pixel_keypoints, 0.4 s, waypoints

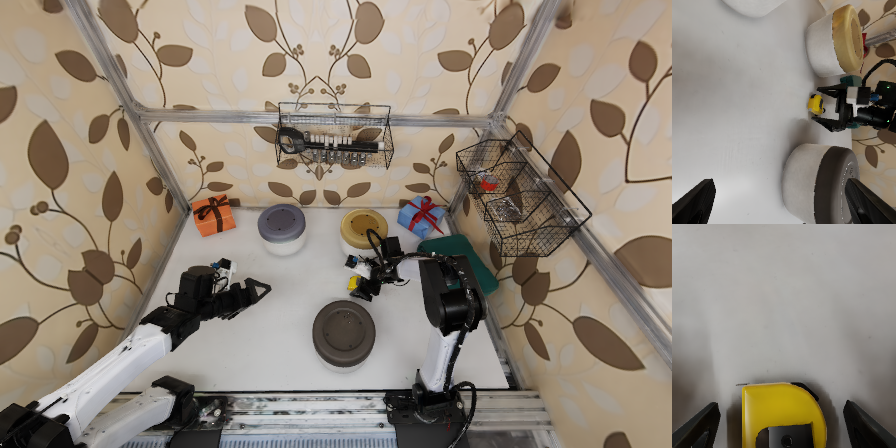R 70 199 950, -64 34 69, 29 -72 63, 89. L -221 199 774, 60 1 80, 69 -50 -52, 93. Camera 863, 2 -66 -75

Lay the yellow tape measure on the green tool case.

R547579501517609506525572499
